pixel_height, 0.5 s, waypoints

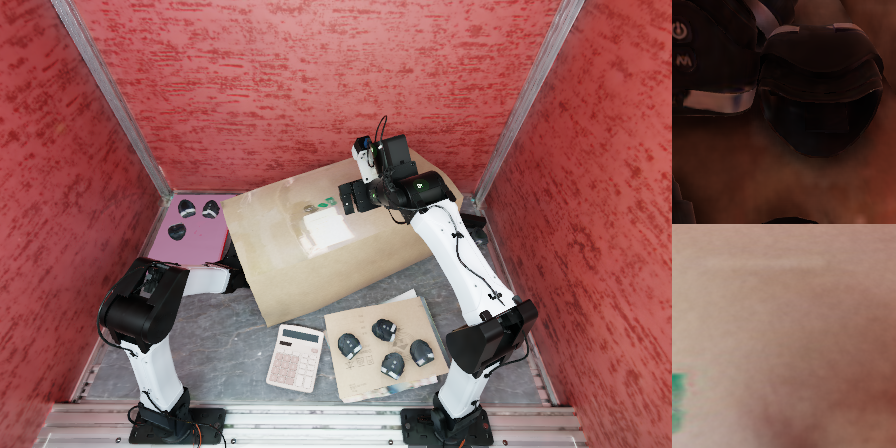R 65 541 548, -31 66 68, 91 0 41, 90. L -112 838 465, 82 55 15, 18 -1 -98, 54. Camera 878, 1 77 64, 100 -1 0

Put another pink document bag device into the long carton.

R362191337500500500501 L306284033498502505460
